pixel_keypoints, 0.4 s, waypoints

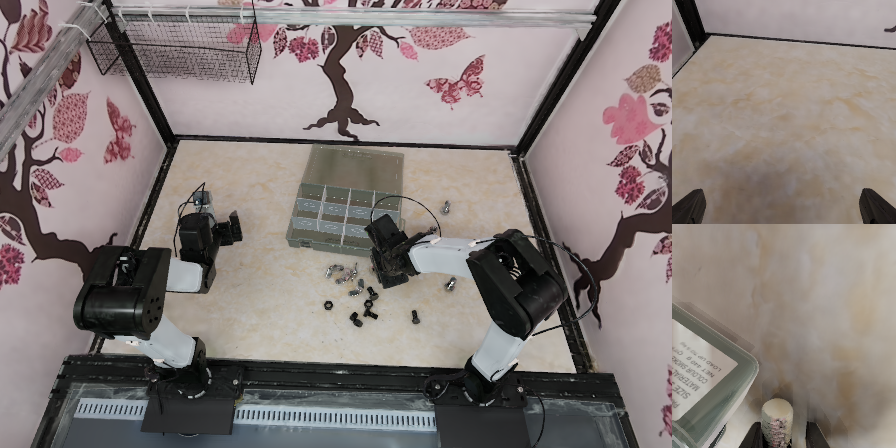R 119 116 980, -12 23 97, 29 94 -19, 23. L -310 -18 977, -8 -55 83, 100 -8 4, 88. Camera 897, 0 -55 -83

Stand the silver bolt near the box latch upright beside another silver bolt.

R557557497543556496547576498 L372530500402487500361492500
